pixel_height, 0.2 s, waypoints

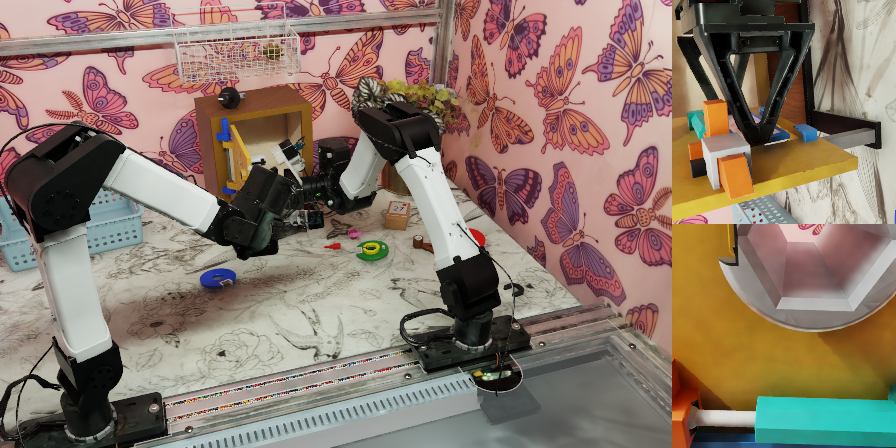R -169 586 1103, -94 -1 -33, -33 -3 94, 83. L -146 562 962, -9 42 90, 10 90 -42, 50. Camera 715, 0 51 86, 100 0 0

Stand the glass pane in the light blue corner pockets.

R254200124499501499460 L258222154500500500499
